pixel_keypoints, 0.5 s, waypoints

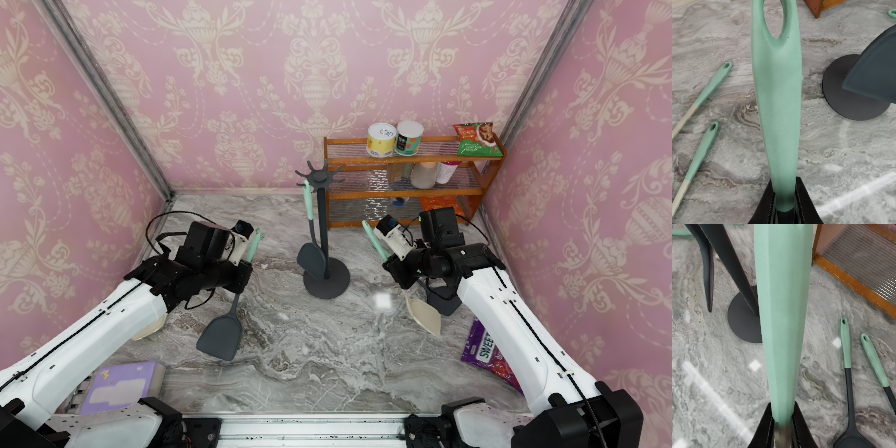R 124 96 698, -45 15 88, 72 -52 46, 12. L -218 110 717, 23 8 97, 91 33 -24, 13. Camera 795, 0 -63 -78

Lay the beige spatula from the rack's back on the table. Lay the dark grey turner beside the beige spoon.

R579573561555588564560583553 L378556601405575579400571576
